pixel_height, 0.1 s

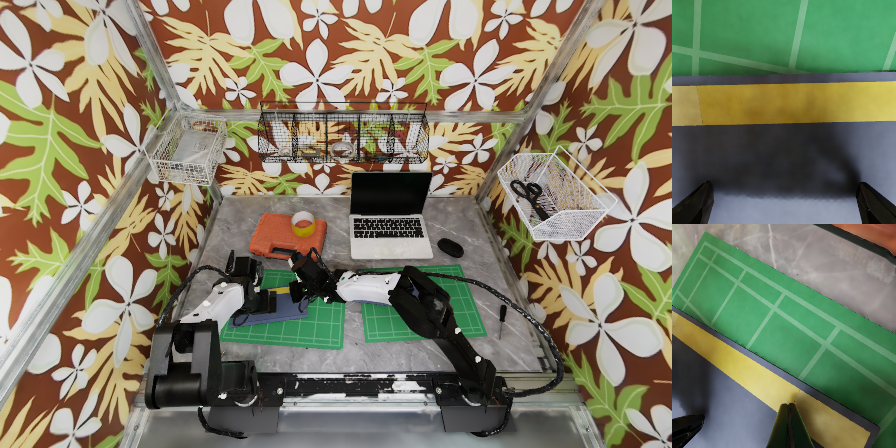R -138 859 409, -60 75 29, 76 40 52, 0. L -247 859 344, -1 98 19, 99 -1 13, 94. Camera 878, 0 78 63, 100 -1 0

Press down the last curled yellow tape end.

R300287014501502497500 L258313006494499501501
